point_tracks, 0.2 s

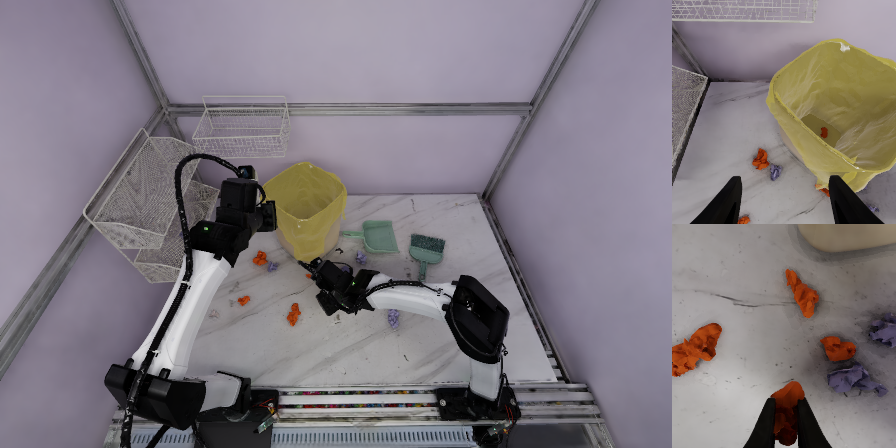R -22 215 898, -30 25 92, 79 -48 39, 13. L -193 -34 759, -2 -25 97, 100 -3 2, 59. Camera 904, 0 -63 -78
0: (341.5, 295.1, 0.788)
1: (324.1, 299.7, 0.892)
2: (333.2, 293.3, 0.905)
10: (246.3, 222.1, 0.643)
11: (274.7, 209.8, 0.759)
12: (243.1, 210.8, 0.758)

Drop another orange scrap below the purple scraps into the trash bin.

0: (344.4, 282.2, 0.756)
1: (326.3, 283.0, 0.864)
2: (331.9, 279.1, 0.871)
10: (246.6, 234.7, 0.668)
11: (274.2, 220.4, 0.784)
12: (243.3, 221.7, 0.783)
